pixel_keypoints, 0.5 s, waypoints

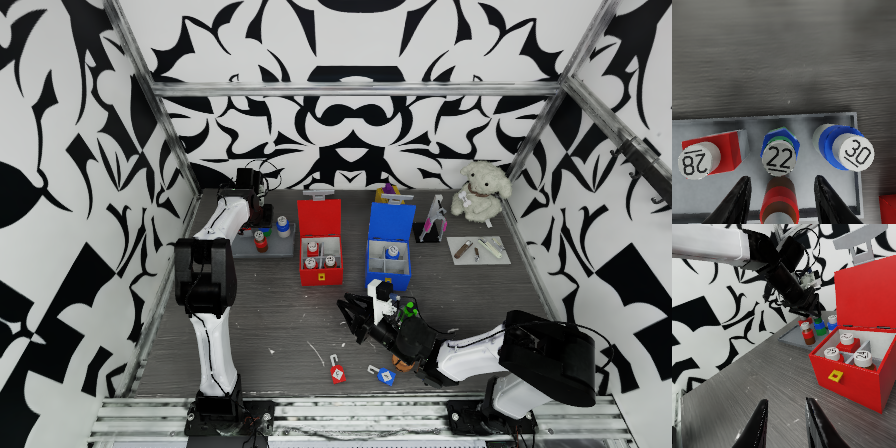R 23 183 773, -77 -51 40, 60 -34 73, 25. L -236 -10 1026, 0 19 98, 100 3 -1, 45. Camera 892, 1 -63 -78

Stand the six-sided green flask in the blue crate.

R551663500505621503514608497 L418484531439496528416495528
